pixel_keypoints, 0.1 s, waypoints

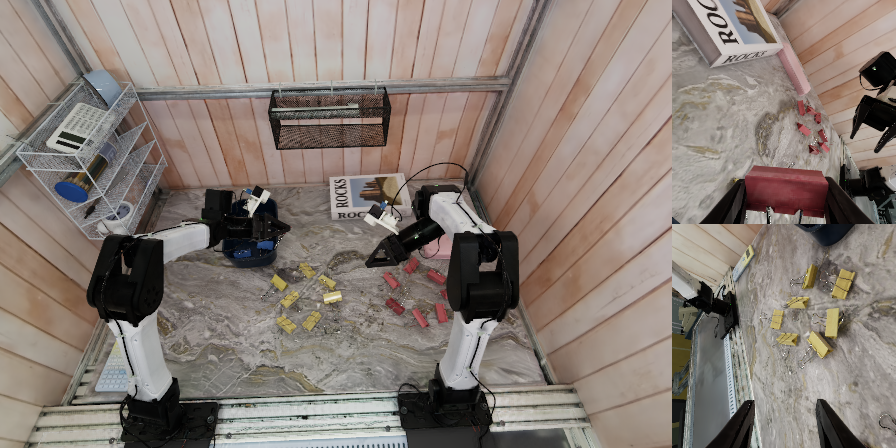R 90 91 815, -80 51 30, 29 -11 95, 43. L -147 15 920, 93 4 37, 37 -13 -92, 50. Camera 857, -2 -64 -77

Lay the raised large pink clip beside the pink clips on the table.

R567523516519548504522548496 L409505469456493461454501457
